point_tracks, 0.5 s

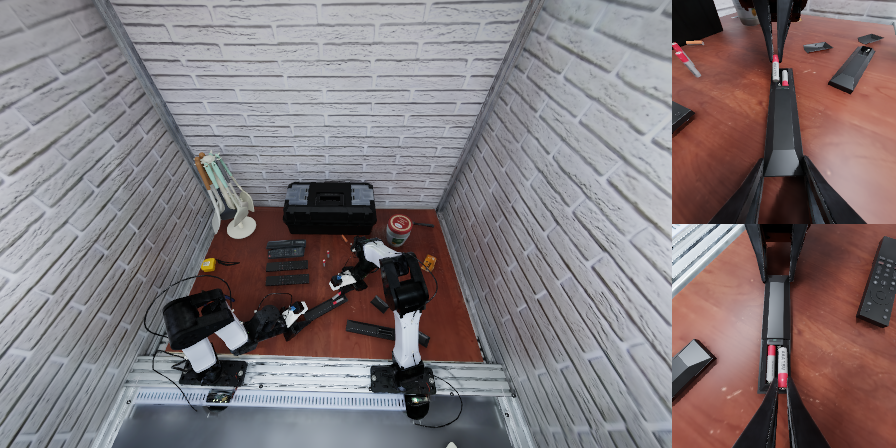R 25 262 937, -56 73 39, -50 -67 54, 9. L -116 351 902, 75 0 66, 49 68 -55, 40. Camera 932, -1 -64 -77
0: (360.8, 271.1, 0.890)
1: (344.4, 294.5, 0.929)
2: (340.5, 288.3, 0.945)
10: (275.8, 326.8, 0.823)
11: (308.6, 324.9, 0.885)
12: (301.9, 310.6, 0.919)

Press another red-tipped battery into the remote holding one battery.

0: (362.0, 271.0, 0.885)
1: (343.9, 293.2, 0.925)
2: (341.2, 288.9, 0.936)
10: (275.8, 326.8, 0.823)
11: (308.0, 323.8, 0.888)
12: (302.4, 311.8, 0.916)
